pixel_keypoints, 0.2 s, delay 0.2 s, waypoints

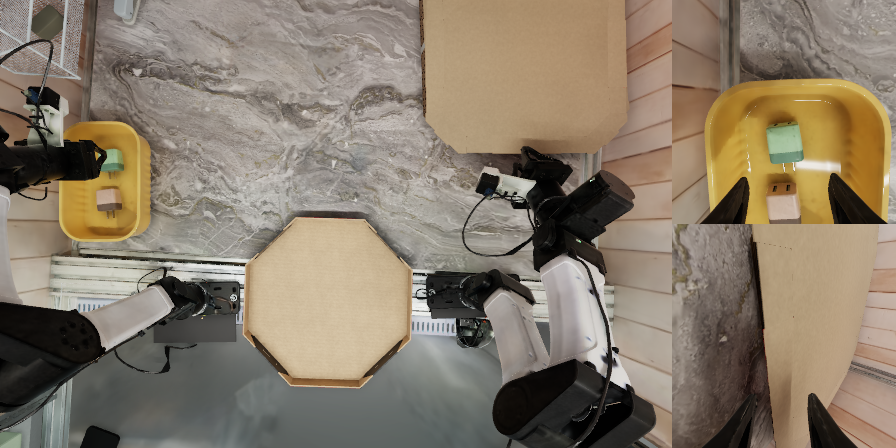R 376 -129 671, -2 -77 64, 3 -64 -77, 40. L -480 -132 638, -8 -31 95, 100 0 8, 57. Camera 739, 0 -2 -100

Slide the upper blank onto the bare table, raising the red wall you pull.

R708465522678420519688388529 L203411500273398501228397500
